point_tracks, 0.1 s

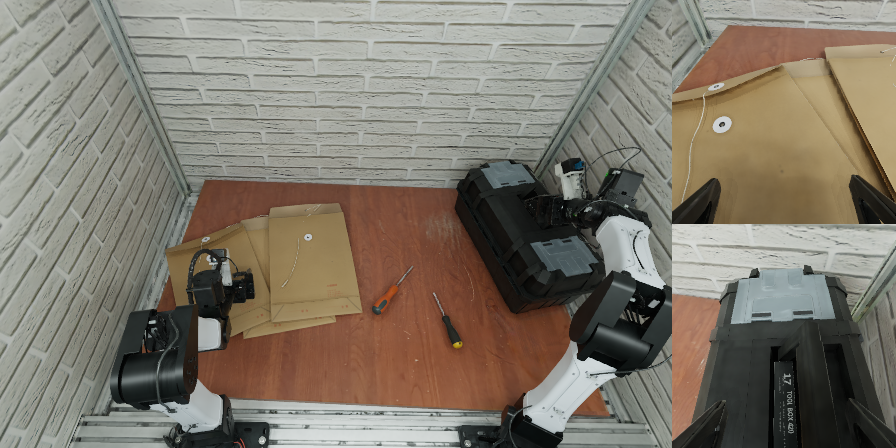R 528 -55 906, -18 -24 95, 98 -10 16, 84. L -280 134 955, -6 -40 91, 100 -4 5, 94. Camera 889, 1 -63 -78
0: (584.0, 212.3, 0.792)
1: (525.8, 204.3, 0.898)
2: (562.4, 200.4, 0.914)
10: (220.5, 301.2, 0.846)
11: (252.5, 273.2, 0.958)
12: (209.3, 275.3, 0.953)

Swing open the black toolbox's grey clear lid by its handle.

0: (584.1, 212.3, 0.791)
1: (526.5, 204.0, 0.898)
2: (561.6, 200.3, 0.914)
10: (220.5, 301.2, 0.846)
11: (252.5, 273.2, 0.958)
12: (209.3, 275.2, 0.953)
